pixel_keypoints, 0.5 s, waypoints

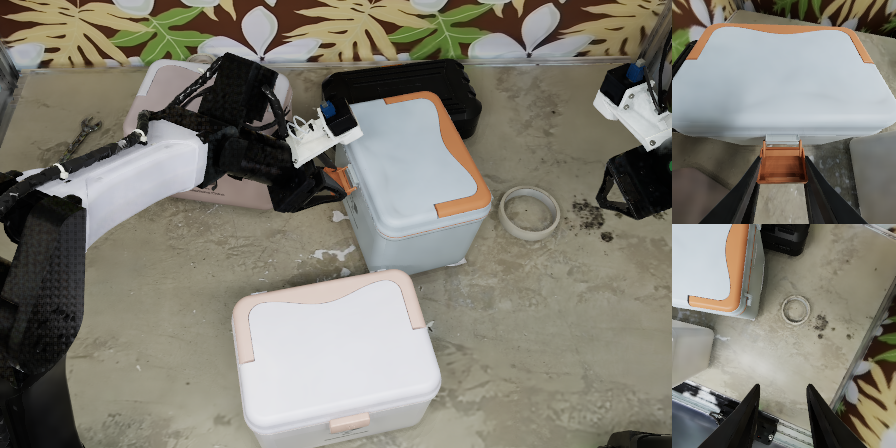R 315 -35 676, -16 23 96, 90 -35 24, 49. L -5 -55 815, 71 20 68, 28 80 -53, 43. Camera 789, 0 -54 -84

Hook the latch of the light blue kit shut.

R860397500762467501807437499 L462355466502454497490409490
